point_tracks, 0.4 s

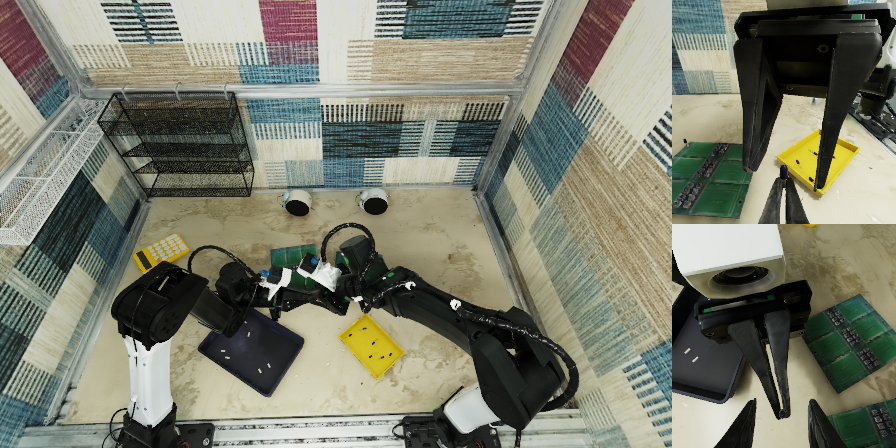R -47 162 831, -72 24 65, 31 -73 61, 37. L -62 177 853, 100 4 -3, -5 76 -64, 3. Camera 884, -1 -63 -77
0: (354.5, 286.7, 0.753)
1: (311.7, 303.4, 0.814)
2: (320.1, 282.9, 0.849)
10: (260.8, 295.4, 0.857)
11: (309.8, 301.9, 0.846)
12: (310.7, 293.3, 0.860)

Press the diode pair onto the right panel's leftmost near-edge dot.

0: (354.5, 286.7, 0.753)
1: (312.6, 301.3, 0.818)
2: (319.4, 284.7, 0.845)
10: (260.8, 295.5, 0.857)
11: (309.9, 301.4, 0.846)
12: (310.6, 293.9, 0.859)
